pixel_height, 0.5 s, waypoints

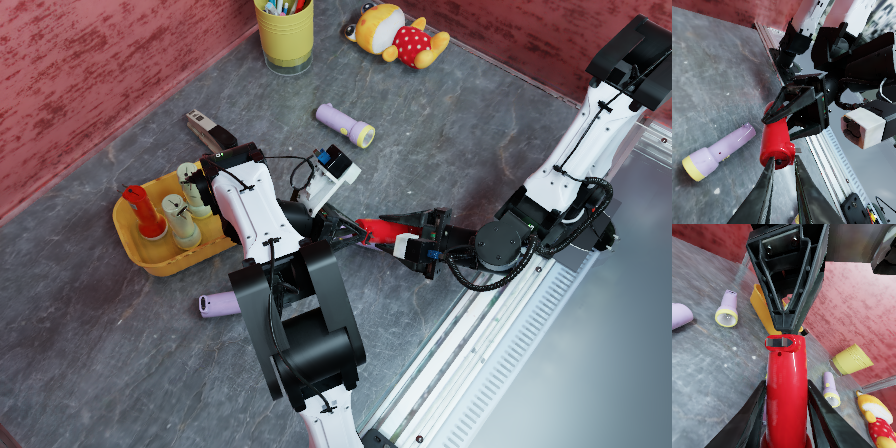R 78 744 426, -92 19 33, 14 -64 76, 36. L 27 703 405, 83 53 18, 43 -40 -81, 18. Camera 862, 0 86 51, 100 0 0

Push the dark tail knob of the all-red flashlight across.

R384228123498504502464 L358231168500503497506
